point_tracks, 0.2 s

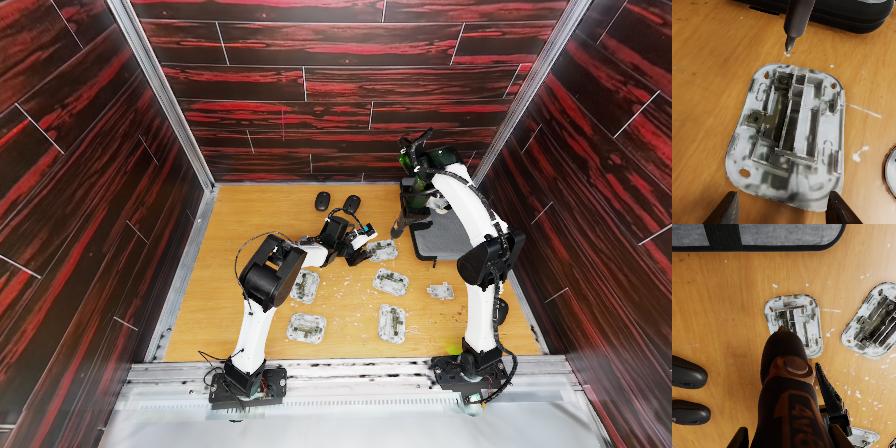R 216 -22 836, -9 52 85, 4 86 -52, 43. L 107 93 969, 74 11 66, 39 73 -56, 45. Camera 862, 1 -60 -80
0: (420.4, 192.6, 0.734)
1: (404.7, 208.2, 0.852)
2: (408.2, 225.5, 0.820)
10: (341.4, 248.6, 0.889)
11: (370.3, 257.6, 0.951)
12: (361.9, 243.2, 0.987)

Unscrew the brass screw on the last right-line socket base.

0: (420.1, 193.3, 0.736)
1: (405.7, 214.5, 0.844)
2: (406.8, 220.0, 0.833)
10: (341.4, 248.6, 0.889)
11: (370.3, 257.7, 0.950)
12: (361.9, 243.1, 0.987)
